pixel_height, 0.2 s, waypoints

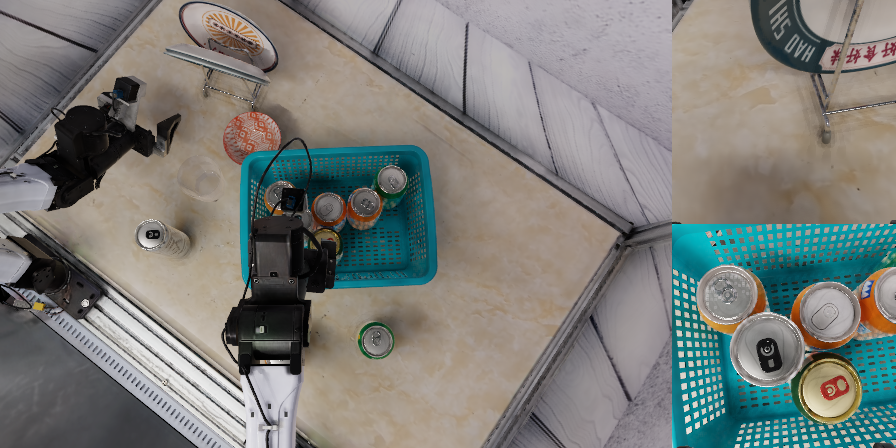R -63 739 103, 4 85 52, 100 0 -9, 74. L -360 876 395, 41 48 77, 87 6 -50, 88. Camera 960, 0 98 18, 100 0 0

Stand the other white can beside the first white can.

R293243216497500500499 L155108085
